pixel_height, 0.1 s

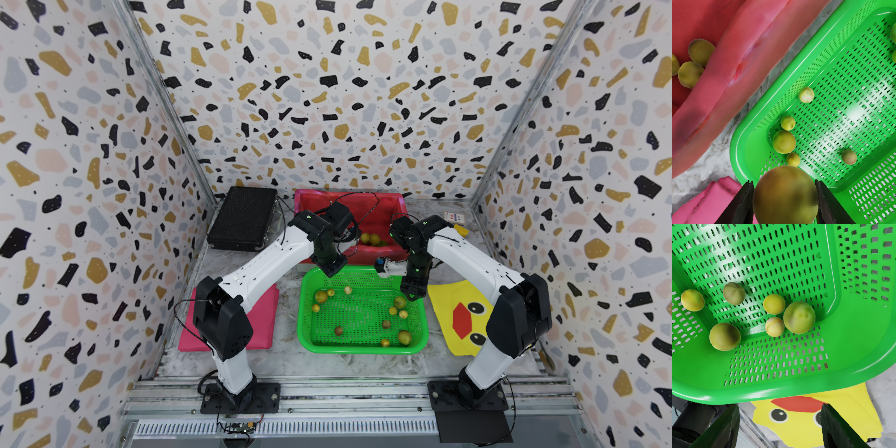R 237 739 372, 8 99 -12, 34 8 94, 55. L 0 693 421, 16 96 21, 67 5 -74, 42. Camera 891, 1 77 64, 100 -2 0

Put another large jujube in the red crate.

R410304134493489493501 L326249227513486490496
